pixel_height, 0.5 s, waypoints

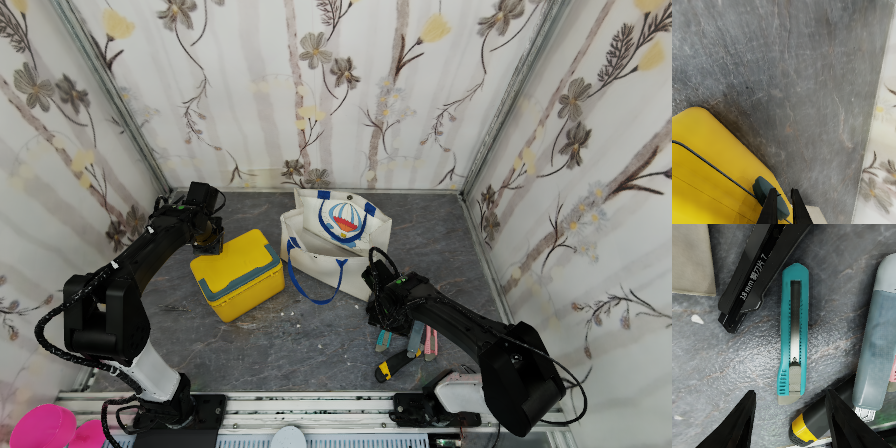R 156 823 319, 4 99 11, 94 0 -34, 54. L -324 739 522, -7 91 40, -3 -40 91, 11. Camera 891, 2 78 63, 100 -2 0

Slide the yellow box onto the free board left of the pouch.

R388322072503500498501 L220249142471593520534
